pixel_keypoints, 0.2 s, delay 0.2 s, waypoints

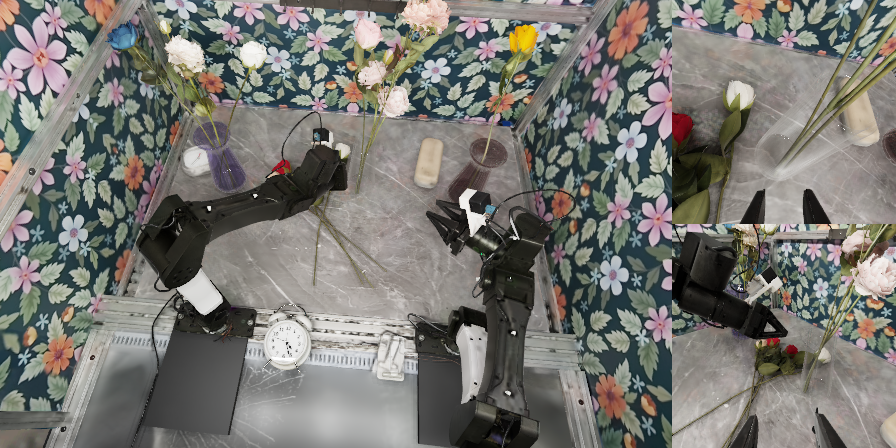R 219 -29 771, -73 -55 40, 68 -65 35, 34. L 6 -148 932, 38 -43 82, 92 5 -39, 24. Camera 946, 1 -46 -89

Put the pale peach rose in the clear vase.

R650528499592493499608468501 L485439498500428521488435511
